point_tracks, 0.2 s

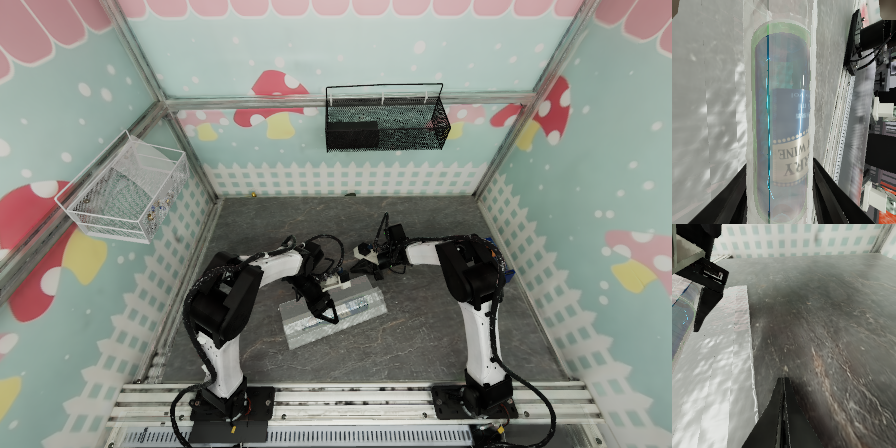R 64 159 883, -90 34 28, -8 -75 66, 0. L -13 272 763, 56 77 29, 27 16 -95, 54. Camera 796, 0 -63 -77
0: (387.5, 259.5, 0.850)
1: (354.8, 272.3, 0.876)
2: (354.1, 267.3, 0.890)
10: (308.0, 286.5, 0.728)
11: (335.0, 321.1, 0.727)
12: (328.8, 308.7, 0.798)

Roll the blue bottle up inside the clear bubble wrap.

0: (390.4, 257.1, 0.830)
1: (357.3, 269.7, 0.865)
2: (356.8, 264.6, 0.878)
10: (308.0, 286.8, 0.729)
11: (335.0, 320.0, 0.733)
12: (329.7, 310.2, 0.791)
